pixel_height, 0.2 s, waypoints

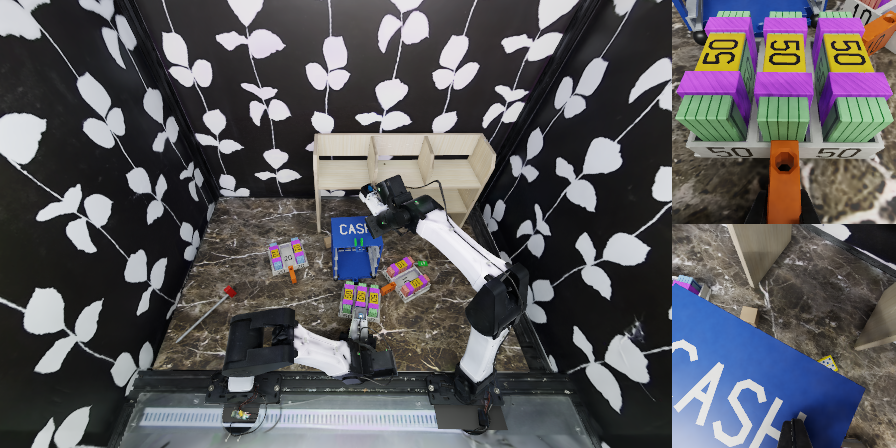R 115 662 547, -32 81 49, 84 0 55, 1. L 73 852 290, 12 62 78, 99 0 -15, 16. Camera 883, 1 77 64, 100 -1 0

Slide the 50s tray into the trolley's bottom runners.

R371228213498498499499 L356323044508496500484
